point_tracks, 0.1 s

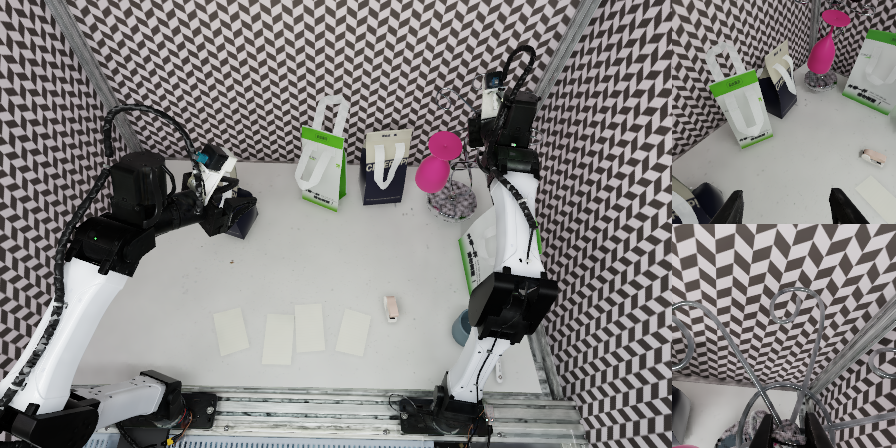R 338 -242 873, 13 -57 81, 96 -11 -24, 15. L -174 -57 715, 67 -28 68, 66 66 -37, 54. Camera 970, 3 -55 -83
0: (497.9, 136.8, 0.776)
1: (478.8, 117.3, 0.877)
2: (495.5, 114.5, 0.869)
10: (178.9, 210.2, 0.633)
11: (252.6, 206.0, 0.701)
12: (229.9, 180.7, 0.729)

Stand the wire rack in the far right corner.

0: (503.6, 131.3, 0.802)
1: (486.1, 113.2, 0.903)
2: (495.2, 111.6, 0.899)
10: (178.9, 210.2, 0.633)
11: (252.7, 206.2, 0.701)
12: (229.8, 180.7, 0.729)
